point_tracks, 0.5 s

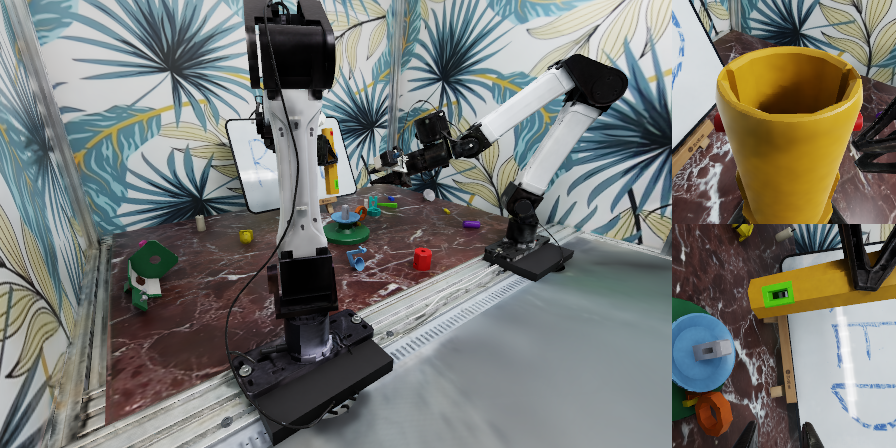R 101 -126 808, -87 25 43, -20 -97 14, 24. L -20 -169 787, 60 8 80, 80 3 -60, 34. Camera 349, 0 -93 -36
0: (417.2, 162.2, 0.757)
1: (375.2, 184.9, 0.805)
2: (371.6, 169.5, 0.812)
10: (296.5, 146.4, 0.691)
11: (336.8, 158.6, 0.771)
12: (320.6, 160.7, 0.803)

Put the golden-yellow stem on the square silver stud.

0: (417.2, 162.2, 0.757)
1: (375.2, 184.8, 0.805)
2: (371.6, 169.5, 0.812)
10: (310.7, 153.0, 0.700)
11: (347.1, 160.3, 0.782)
12: (341.6, 159.3, 0.795)
